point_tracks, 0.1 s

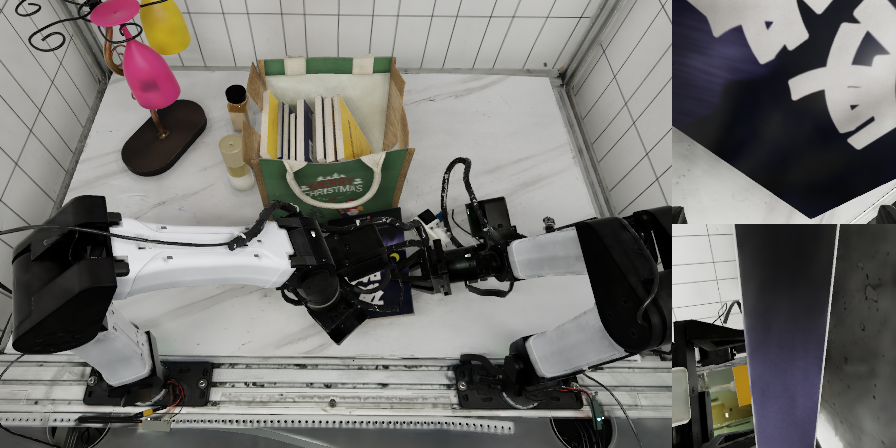R 104 91 752, -96 20 22, 29 49 82, 13. L -13 144 729, 10 45 89, 67 62 -40, 92. Camera 752, 0 -49 -87
0: (465.6, 264.1, 0.725)
1: (393.8, 272.7, 0.738)
2: (397.0, 279.9, 0.765)
10: (318.6, 286.0, 0.622)
11: (351.2, 333.0, 0.706)
12: (307.0, 286.3, 0.751)

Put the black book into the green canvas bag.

0: (467.2, 263.5, 0.718)
1: (395.2, 272.6, 0.731)
2: (396.6, 277.3, 0.747)
10: (295.1, 290.2, 0.596)
11: (332.1, 340.5, 0.677)
12: (289.5, 291.0, 0.725)
